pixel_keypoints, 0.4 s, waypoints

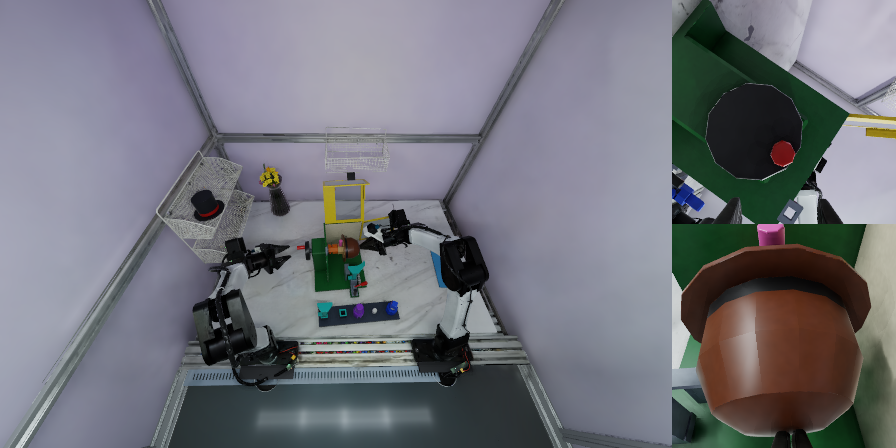R 111 95 913, -91 30 30, -4 -77 64, 0. L -190 108 838, 79 -22 58, -6 -96 -28, 37. Camera 892, 1 -62 -78

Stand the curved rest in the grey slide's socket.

R561522497534537496533531496 L420557500450530498452554502
